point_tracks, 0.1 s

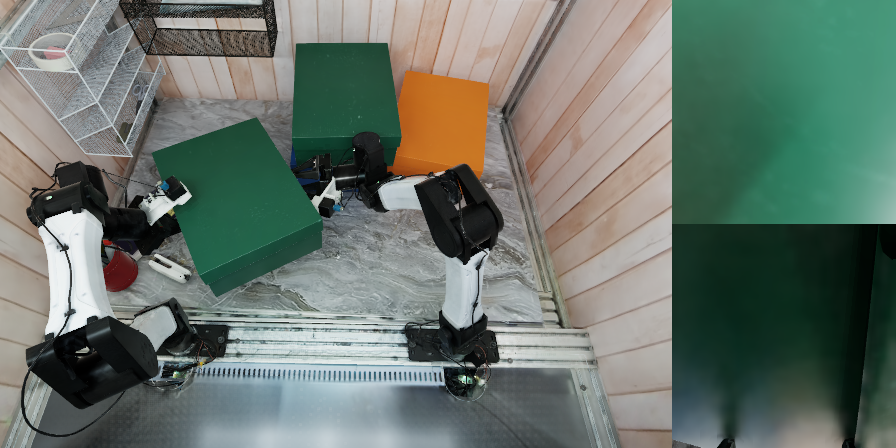R -95 -97 852, -99 9 5, -10 -71 -70, 52. L -330 7 770, 46 6 89, 60 71 -36, 0. Camera 860, 0 -49 -87
0: (346.7, 177.5, 0.847)
1: (297.8, 194.2, 0.878)
2: (292.4, 169.9, 0.827)
10: (123.1, 224.3, 0.664)
11: (180.9, 230.9, 0.766)
12: (176.6, 224.1, 0.774)

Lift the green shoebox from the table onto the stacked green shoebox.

0: (343.0, 173.3, 0.805)
1: (292.0, 195.4, 0.826)
2: (285.7, 170.7, 0.774)
10: (121.2, 219.1, 0.624)
11: (186.5, 217.5, 0.721)
12: (181.5, 210.4, 0.728)
